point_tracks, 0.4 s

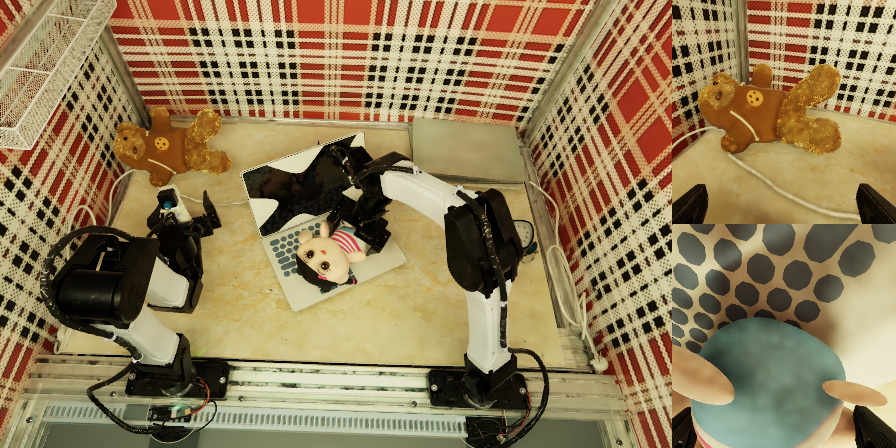R 36 40 944, -28 60 75, 84 53 -11, 93. L -343 -51 909, -26 -78 57, 97 -24 10, 93. Camera 892, 3 -53 -85
0: (368.9, 208.9, 0.854)
1: (331.1, 228.2, 0.950)
2: (371.9, 253.9, 0.938)
10: (186.7, 244.5, 0.841)
11: (209.4, 195.7, 0.915)
12: (159.2, 207.4, 0.903)

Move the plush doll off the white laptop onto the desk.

0: (365.9, 214.3, 0.874)
1: (329.8, 232.1, 0.970)
2: (367.4, 256.7, 0.959)
10: (186.7, 244.4, 0.841)
11: (209.4, 195.7, 0.915)
12: (159.2, 207.4, 0.903)
